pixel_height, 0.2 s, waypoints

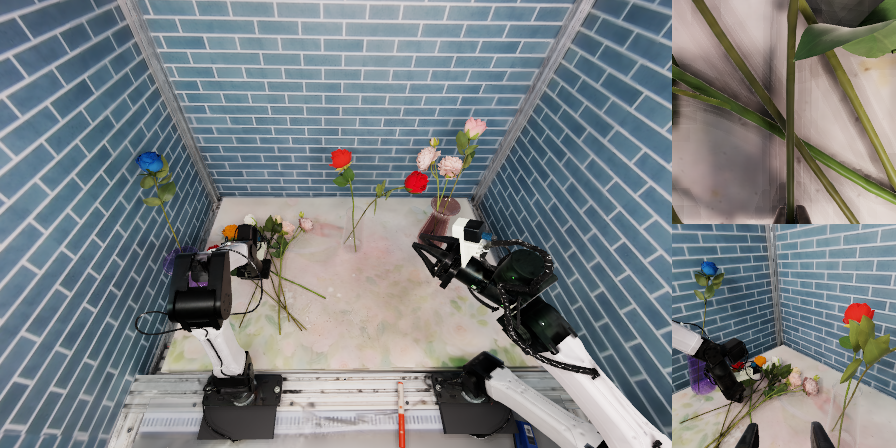R 194 478 358, -76 -1 65, 65 5 76, 28. L -254 857 495, 2 97 26, 100 -1 -6, 4. Camera 876, 1 76 65, 100 -1 0

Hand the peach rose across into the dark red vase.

R415238404488506519500 L259270054499499501496
